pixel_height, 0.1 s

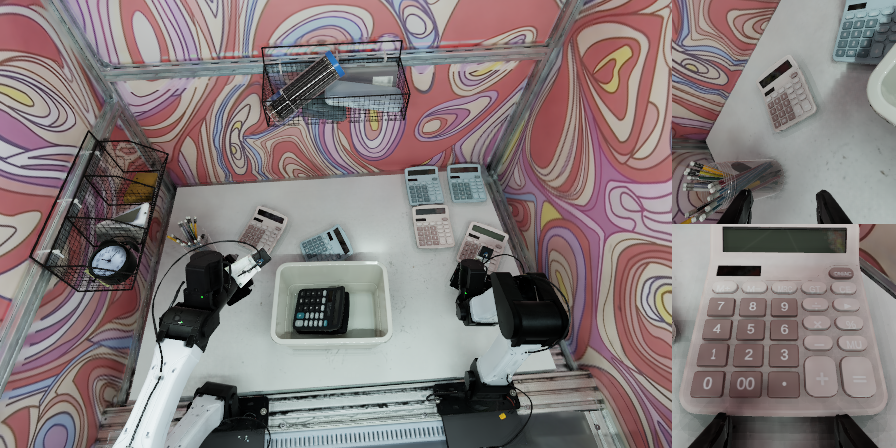R 385 984 488, 39 56 73, 88 0 -47, 55. L -247 760 402, 9 60 80, 56 63 -53, 35. Camera 997, -2 83 56, 100 2 0

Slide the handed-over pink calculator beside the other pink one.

R477266021504487498501 L239265236500500500501
